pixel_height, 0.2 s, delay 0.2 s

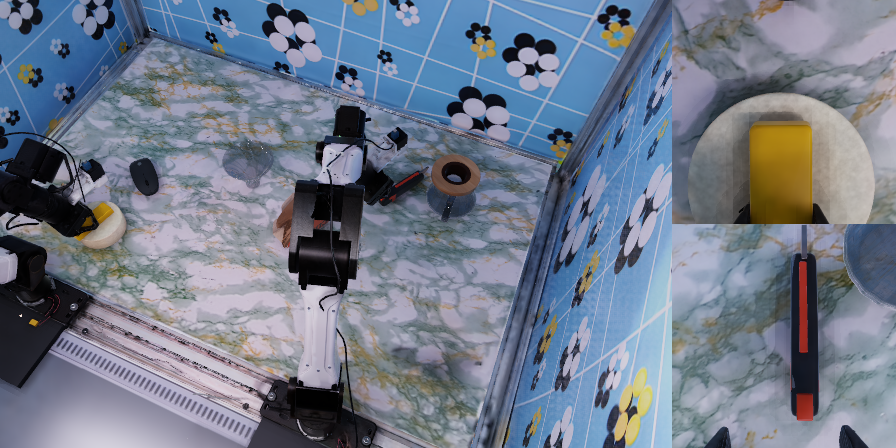R 85 938 689, 40 85 34, 62 2 -78, 53. L -512 959 609, 23 93 29, 80 -1 -59, 29. Camera 1011, 0 85 53, 100 0 0

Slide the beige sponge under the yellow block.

R381190059498502498499 L091217053505499499494
